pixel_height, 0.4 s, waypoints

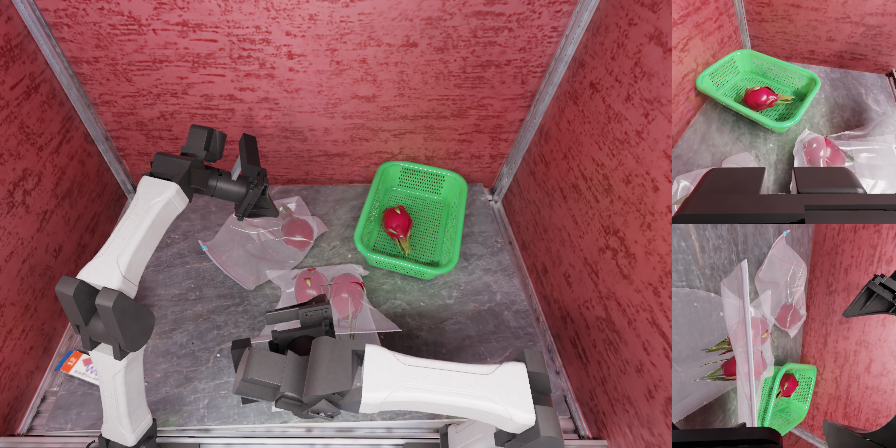R -13 616 299, -15 57 81, -12 -82 55, 73. L -129 623 544, 83 53 19, 23 -1 -97, 0. Camera 886, 1 77 64, 100 -1 0

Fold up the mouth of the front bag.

R325317270500500500499 L274209276501500498500
